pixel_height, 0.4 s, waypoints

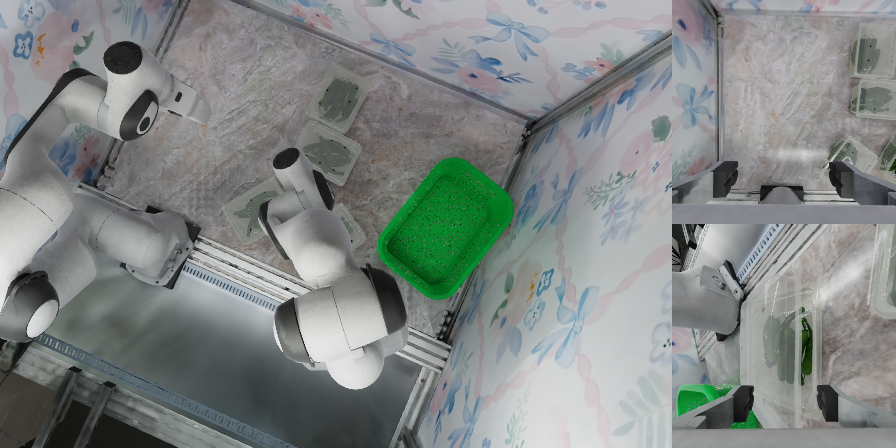R -36 1307 96, 31 86 -41, -52 52 68, 54. L -394 1112 343, 0 100 -3, 92 -1 -39, 78. Camera 1425, -1 100 6, 100 1 0

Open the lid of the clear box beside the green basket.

R326216115499500499506
